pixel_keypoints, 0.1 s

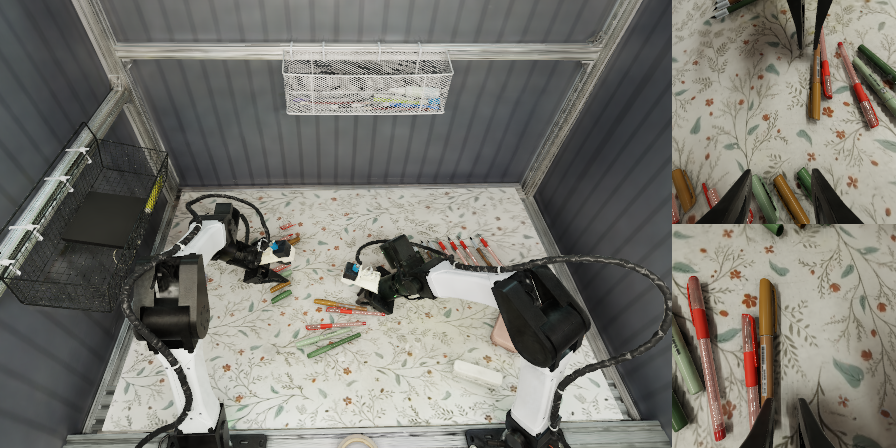R 64 187 944, -61 38 69, 22 -76 61, 19. L -129 116 928, 75 38 54, -7 86 -50, 46. Camera 877, -1 -64 -77

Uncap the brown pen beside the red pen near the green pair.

R557594502522623500523607496 L406546500447586502450554498
